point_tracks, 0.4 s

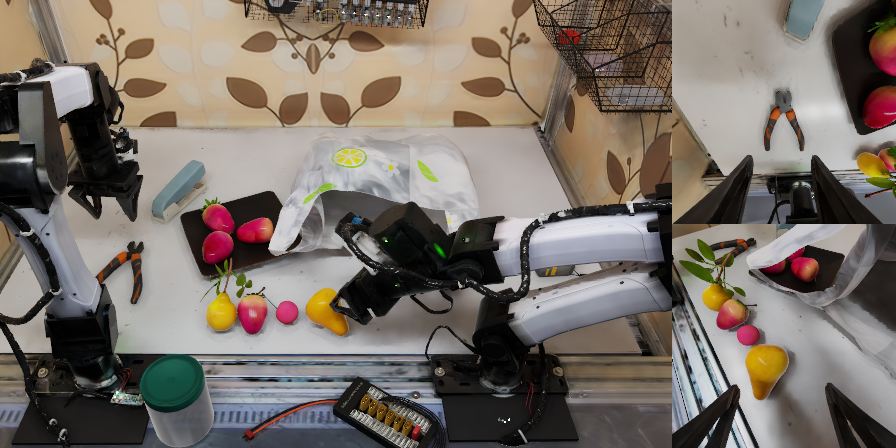R 28 102 924, -60 23 76, 59 -52 62, 85. L -384 -20 1003, 0 77 64, 100 6 -7, 56. Camera 756, 0 -76 -65
0: (405.7, 275.8, 0.833)
1: (334.2, 307.6, 0.892)
2: (371.6, 269.3, 0.957)
10: (96.7, 154.0, 0.927)
11: (135.9, 214.1, 1.001)
12: (93.5, 211.4, 1.006)

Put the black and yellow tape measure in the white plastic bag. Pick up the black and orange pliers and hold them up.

0: (431.6, 260.1, 0.787)
1: (368.4, 267.5, 0.889)
2: (429.5, 249.4, 0.916)
10: (96.8, 154.0, 0.927)
11: (135.6, 214.0, 1.001)
12: (93.9, 211.3, 1.006)
